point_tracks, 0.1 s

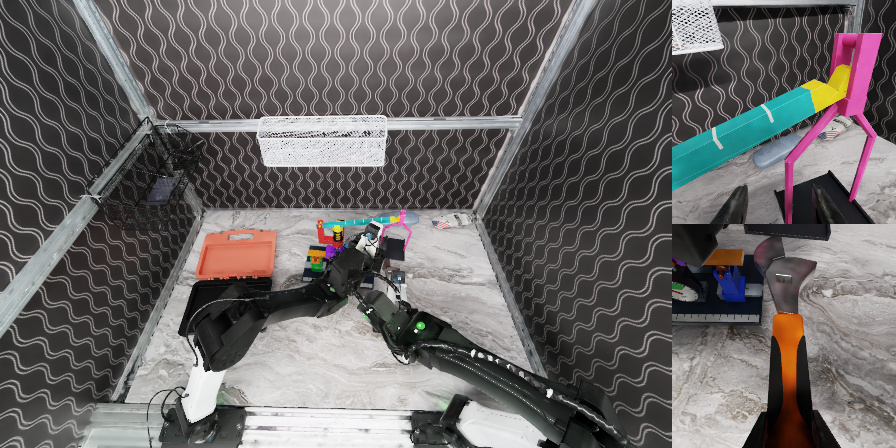R 147 221 749, 11 -5 99, 99 7 -11, 26. L 119 37 815, 50 -63 59, 86 41 -30, 44. Camera 870, -3 -66 -75
0: (396.7, 326.6, 0.630)
1: (383.2, 307.4, 0.752)
2: (400.9, 309.1, 0.747)
10: (358.5, 267.0, 0.744)
11: (387.9, 241.6, 0.805)
12: (367.7, 232.2, 0.825)

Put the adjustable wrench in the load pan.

0: (396.7, 326.6, 0.630)
1: (388.1, 307.8, 0.750)
2: (395.8, 308.5, 0.748)
10: (362.7, 267.8, 0.749)
11: (388.4, 241.8, 0.818)
12: (369.7, 233.9, 0.833)
